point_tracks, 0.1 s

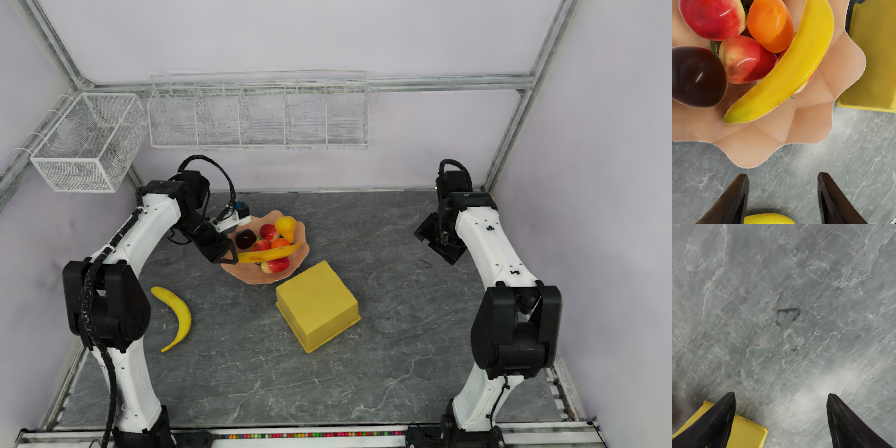R 243 56 891, 0 36 93, 75 62 -24, 66. L -270 75 908, 33 53 78, 63 48 -61, 49. Camera 892, -1 -63 -77
0: (449.0, 230.0, 0.779)
1: (420.7, 235.9, 0.902)
2: (449.4, 258.2, 0.881)
10: (197.8, 228.7, 0.815)
11: (234.4, 261.4, 0.887)
12: (221.9, 246.7, 0.929)

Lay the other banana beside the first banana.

0: (448.9, 230.0, 0.779)
1: (420.7, 235.9, 0.902)
2: (449.3, 258.2, 0.881)
10: (211.4, 223.8, 0.828)
11: (243.2, 259.9, 0.896)
12: (236.0, 241.4, 0.942)
